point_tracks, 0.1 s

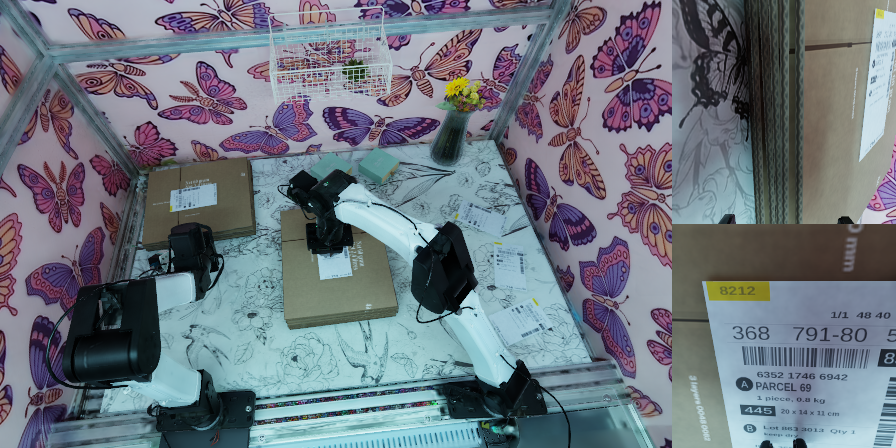R -19 70 877, -5 54 84, 99 -7 11, 12. L -346 48 946, -24 -29 92, -12 -94 -33, 47. Camera 876, -3 -53 -85
0: (330.1, 226.1, 0.776)
1: (321.7, 253.3, 0.875)
2: (334.7, 252.3, 0.878)
10: (198.9, 260.1, 0.835)
11: (200.8, 230.4, 0.935)
12: (207.0, 254.1, 0.957)

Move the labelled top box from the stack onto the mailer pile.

0: (336.1, 219.4, 0.750)
1: (329.3, 247.6, 0.850)
2: (337.7, 246.9, 0.852)
10: (197.3, 269.4, 0.822)
11: (209.2, 233.7, 0.918)
12: (213.8, 257.2, 0.945)
